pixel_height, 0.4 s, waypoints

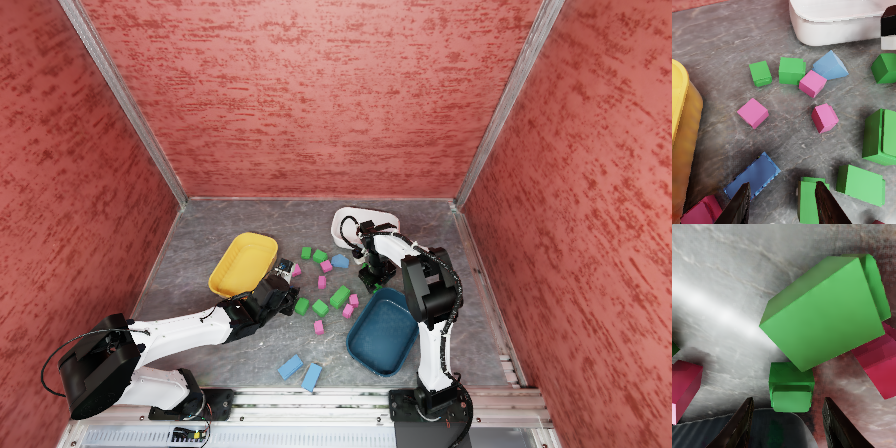R 136 872 447, 7 99 -10, 81 0 58, 50. L -134 799 402, 28 64 72, 93 0 -36, 46. Camera 906, 0 78 63, 100 0 0

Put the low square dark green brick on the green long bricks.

R376287019502500501499 L290288106500500500499
